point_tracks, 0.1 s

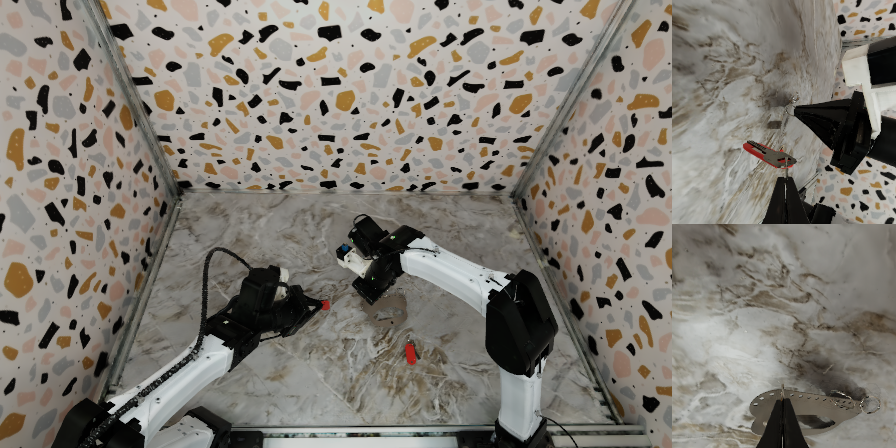R 75 171 887, -20 54 82, 67 -53 51, 2. L -42 182 805, 69 -1 73, 51 -71 -49, 2. Camera 875, 2 -64 -77
0: (380.9, 272.3, 0.789)
1: (363.5, 295.9, 0.882)
2: (369.1, 290.3, 0.893)
10: (273.9, 315.4, 0.718)
11: (319.8, 302.0, 0.800)
12: (315.0, 307.9, 0.810)

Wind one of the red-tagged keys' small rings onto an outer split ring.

0: (378.9, 272.7, 0.797)
1: (365.0, 296.4, 0.891)
2: (370.1, 291.2, 0.900)
10: (273.9, 315.4, 0.718)
11: (319.6, 302.2, 0.800)
12: (315.2, 307.5, 0.810)
